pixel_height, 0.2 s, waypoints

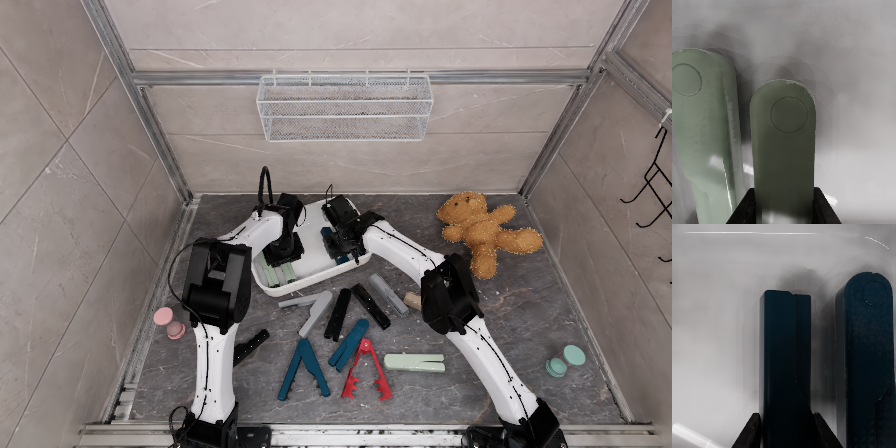R 0 836 606, -22 87 43, 90 0 44, 32. L -152 836 558, -9 98 18, 92 1 40, 29. Camera 879, 0 77 64, 100 1 0

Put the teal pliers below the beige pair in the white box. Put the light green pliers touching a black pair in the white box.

R336244042507502503482 L285261027507497503485
